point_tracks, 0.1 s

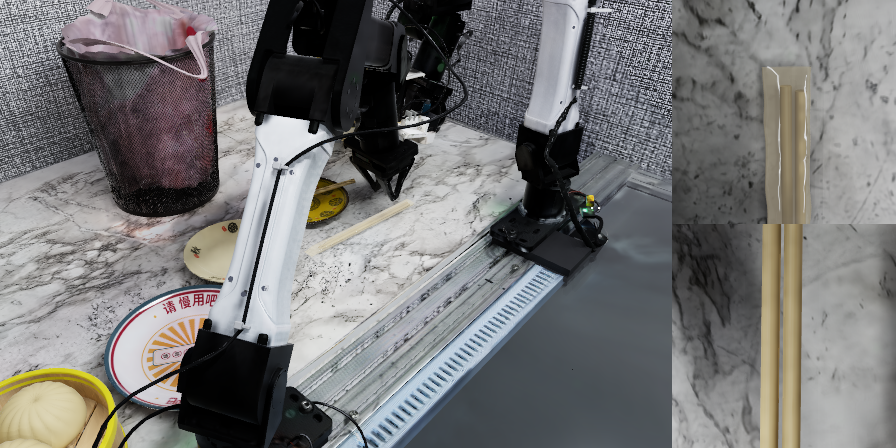R 126 -186 1029, -36 87 33, -51 -48 71, 9. L 78 -57 898, 15 72 68, 65 45 -62, 34. Camera 516, 0 -82 -57
0: (432.3, 59.2, 0.989)
1: (409.6, 125.5, 1.018)
2: (400.2, 119.9, 1.039)
10: (377.8, 125.0, 0.817)
11: (396.9, 195.2, 0.881)
12: (373.4, 181.4, 0.915)

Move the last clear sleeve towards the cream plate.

0: (432.3, 59.1, 0.988)
1: (408.1, 124.5, 1.021)
2: (401.6, 120.6, 1.036)
10: (378.6, 124.7, 0.818)
11: (400.6, 193.7, 0.882)
12: (376.8, 180.8, 0.916)
